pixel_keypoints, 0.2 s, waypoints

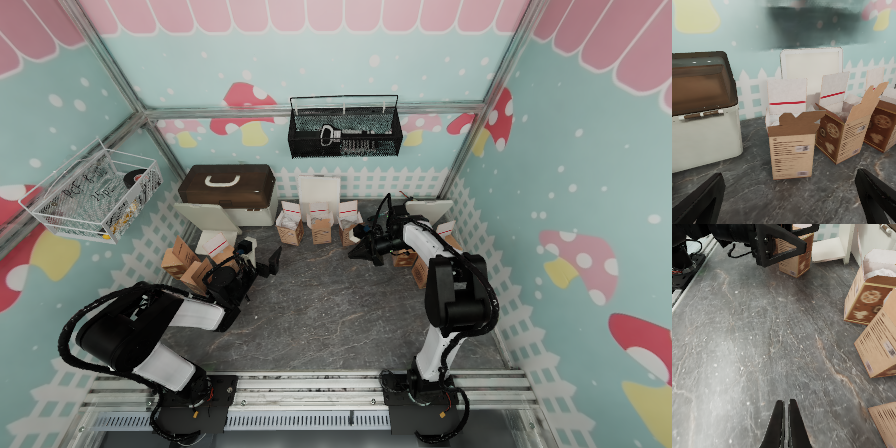R 54 101 759, -86 34 38, -2 -76 65, 2. L -234 75 779, 32 -71 62, 95 26 -19, 93. Camera 795, 0 -63 -77

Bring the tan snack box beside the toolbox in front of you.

R551529500517551500516542500 L420572551450532549423523542
